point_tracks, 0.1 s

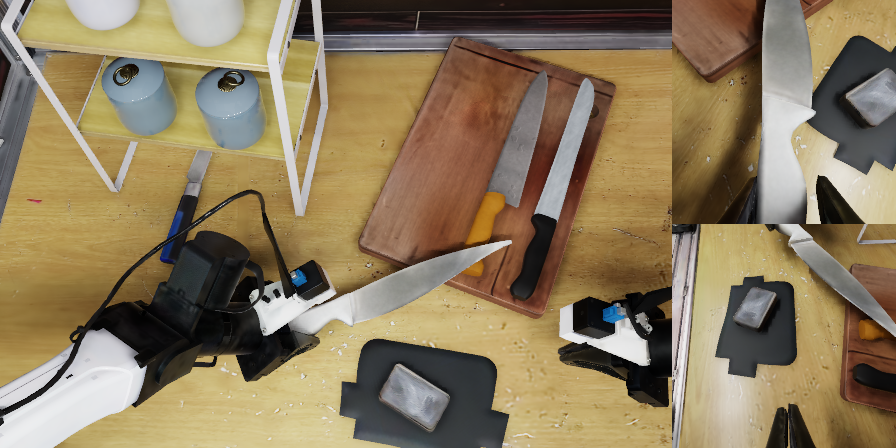R 260 144 731, -68 21 70, 18 -87 45, 0. L -41 125 805, 66 11 74, 39 79 -47, 38. Camera 855, -4 -44 -90
0: (687.3, 346.1, 0.648)
1: (572.3, 364.3, 0.727)
2: (572.7, 346.8, 0.736)
10: (224.2, 328.1, 0.716)
11: (311.5, 348.5, 0.791)
12: (293.7, 306.7, 0.819)

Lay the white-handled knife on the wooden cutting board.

0: (687.3, 346.0, 0.648)
1: (572.3, 364.2, 0.727)
2: (572.8, 346.7, 0.736)
10: (263.3, 297.6, 0.714)
11: (338.0, 290.0, 0.804)
12: (328.8, 277.4, 0.812)
